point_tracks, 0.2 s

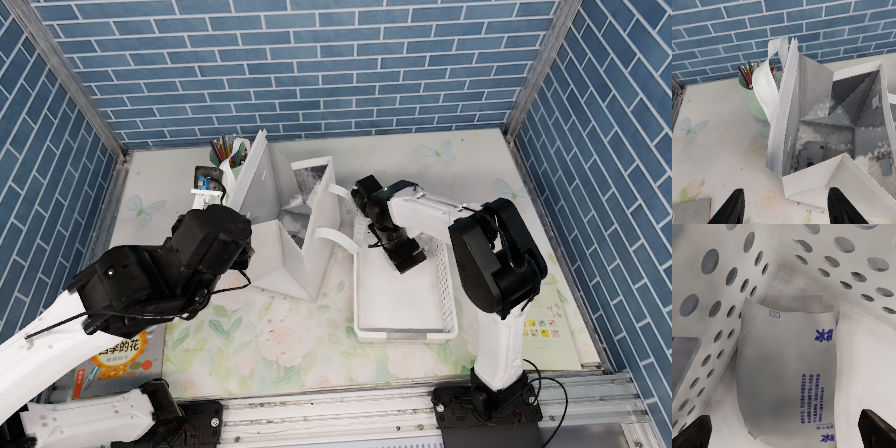R 150 60 937, 27 37 89, 49 74 -46, 91. L -177 -5 631, -1 -44 90, 100 7 5, 53. Camera 860, -1 -55 -83
0: (392.0, 231.6, 0.830)
1: (386.5, 231.8, 0.962)
2: (412.9, 268.0, 0.911)
10: (203.9, 260.6, 0.524)
11: (248.3, 222.8, 0.633)
12: (202.5, 219.4, 0.630)

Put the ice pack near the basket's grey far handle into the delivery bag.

0: (393.0, 235.3, 0.842)
1: (386.3, 235.9, 0.975)
2: (412.9, 271.6, 0.923)
10: (203.9, 260.7, 0.524)
11: (248.2, 223.0, 0.633)
12: (202.6, 219.5, 0.630)
